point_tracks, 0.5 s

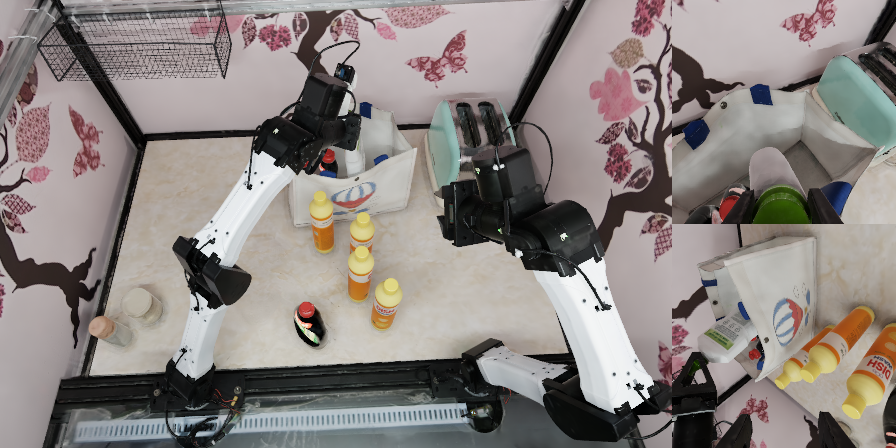R 186 -32 708, -30 -17 94, 9 98 20, 41. L 26 -212 842, 38 -36 85, 91 32 -27, 30. Camera 962, -2 -50 -87
0: (486.6, 216.3, 0.595)
1: (441.4, 188.5, 0.702)
2: (442.5, 222.9, 0.714)
10: (325.4, 131.6, 0.740)
11: (359.8, 125.4, 0.835)
12: (337.7, 119.3, 0.849)

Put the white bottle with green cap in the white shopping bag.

0: (486.6, 216.3, 0.595)
1: (441.5, 188.3, 0.701)
2: (442.5, 223.0, 0.714)
10: (342.2, 141.0, 0.825)
11: (354.5, 128.6, 0.931)
12: (346.0, 127.6, 0.933)
